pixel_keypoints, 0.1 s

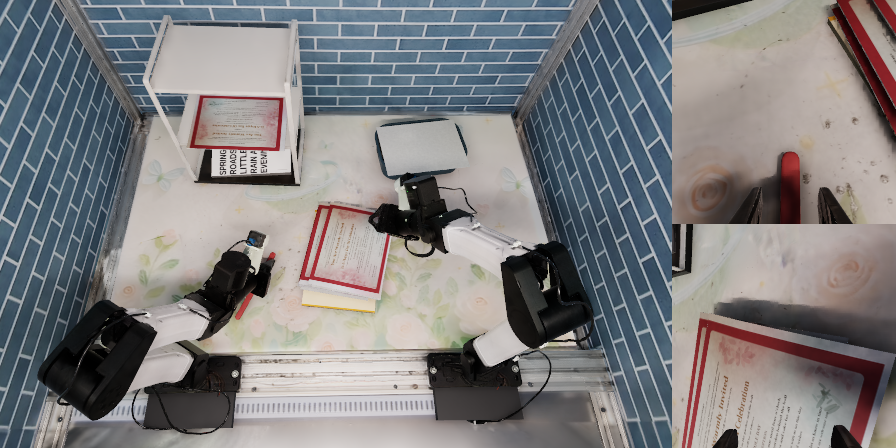R 113 -5 1001, -49 -2 87, 85 22 48, 52. L -174 91 993, 31 -35 88, 92 36 -18, 33. Camera 963, 2 -46 -89

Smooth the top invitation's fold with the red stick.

R582498489536505486562503492 L401584489438552488415542491
